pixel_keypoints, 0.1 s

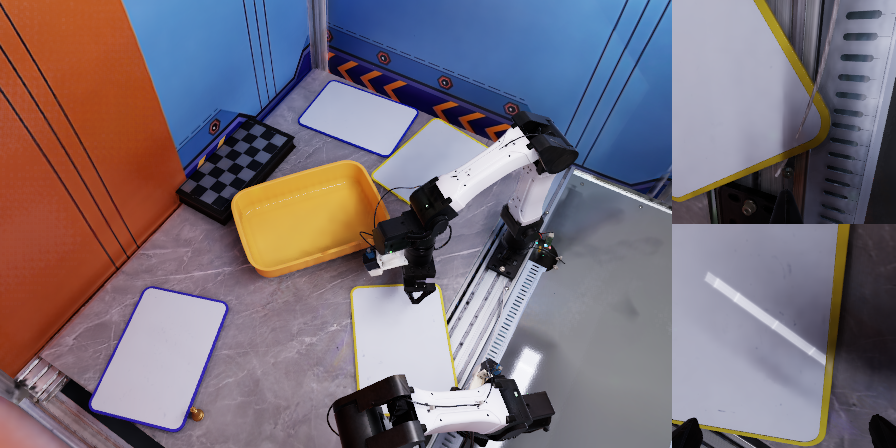R 172 130 1262, -2 71 71, -3 -71 71, 92. L 225 372 1108, -21 24 95, 82 57 3, 0. Camera 1175, -1 -56 -83

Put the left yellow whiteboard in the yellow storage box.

R584533497584618497576559498 L639790500614788499606779499
